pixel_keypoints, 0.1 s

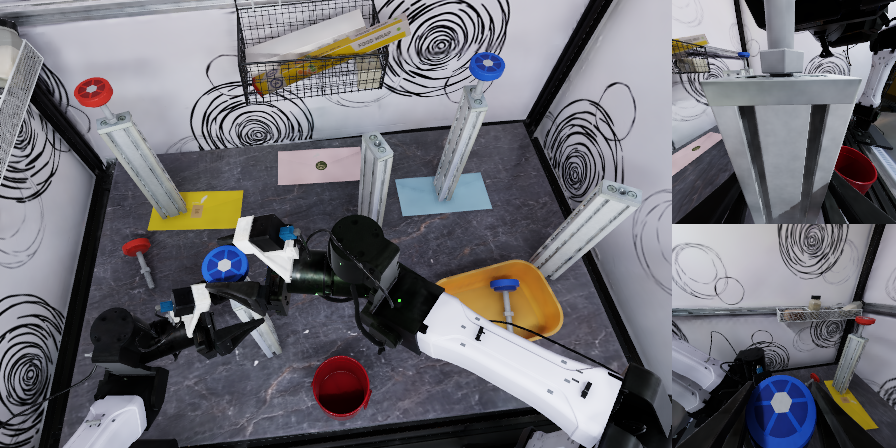R -145 53 528, -100 -6 5, 8 -87 49, 58. L -136 128 661, 93 -33 15, 37 81 -46, 61. Camera 865, -1 -50 -87

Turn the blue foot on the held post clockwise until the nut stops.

R478601475382580520405523498 L341662500420645508410596493
